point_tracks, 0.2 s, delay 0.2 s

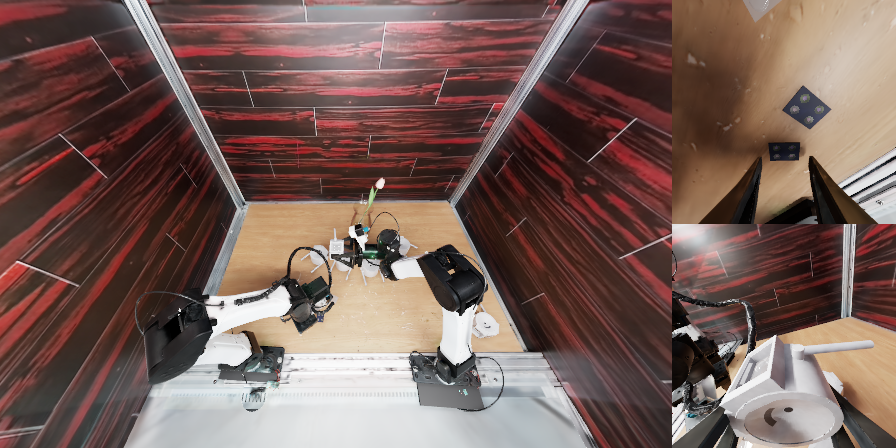R 5 97 738, -100 -3 5, 6 -58 81, 72. L -112 340 717, 1 62 78, 56 64 -52, 48. Camera 795, -1 -63 -78
0: (370.5, 251.6, 0.732)
1: (336.8, 259.5, 0.701)
2: (338.1, 242.2, 0.776)
10: (299.5, 309.7, 0.623)
11: (309.3, 328.4, 0.699)
12: (300.0, 311.2, 0.735)

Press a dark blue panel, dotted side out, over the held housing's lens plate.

0: (370.5, 251.6, 0.732)
1: (337.1, 255.3, 0.718)
2: (337.8, 245.7, 0.759)
10: (299.3, 309.8, 0.625)
11: (309.0, 328.6, 0.701)
12: (299.6, 311.3, 0.736)
